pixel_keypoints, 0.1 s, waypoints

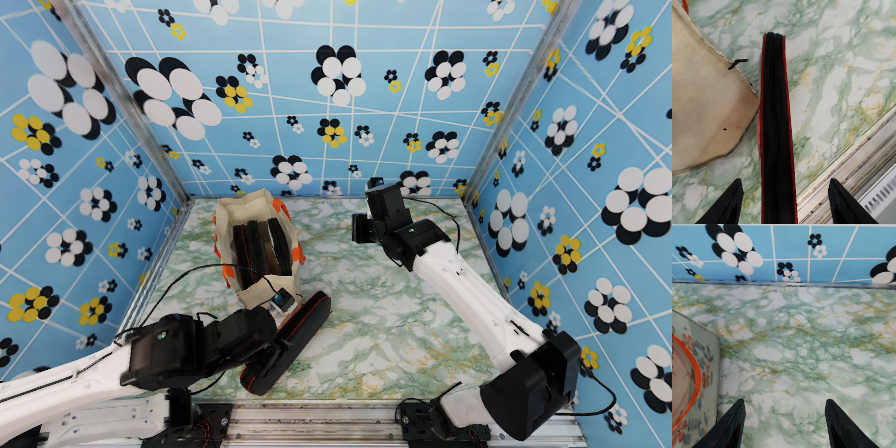R 76 -1 698, -21 -14 97, 98 -3 21, 58. L -125 240 571, 36 23 90, 75 50 -43, 60. Camera 798, 0 -64 -77

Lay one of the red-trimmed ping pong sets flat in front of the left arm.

R547512500513500499544499501 L418684597465684584438650579
